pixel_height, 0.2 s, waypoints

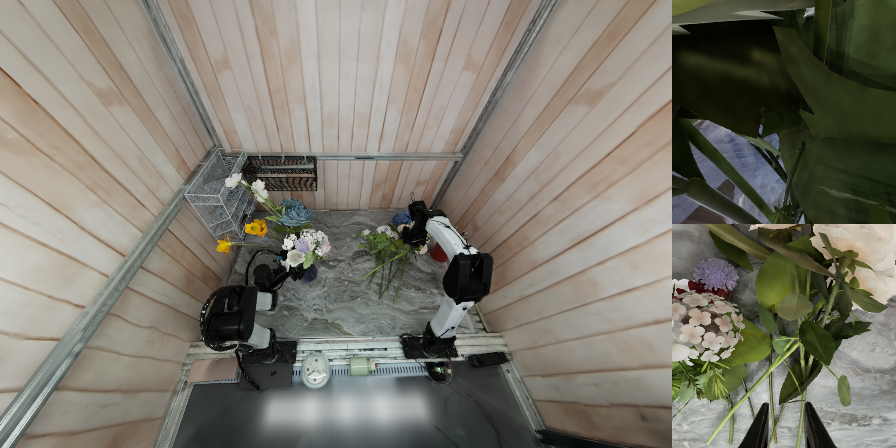R 338 755 516, 0 98 20, 93 7 -35, 23. L -131 728 425, 74 1 67, 67 -2 -74, 70. Camera 897, 0 77 64, 100 -1 0

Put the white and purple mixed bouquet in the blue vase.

R412249127479511500501 L304257168500500500459
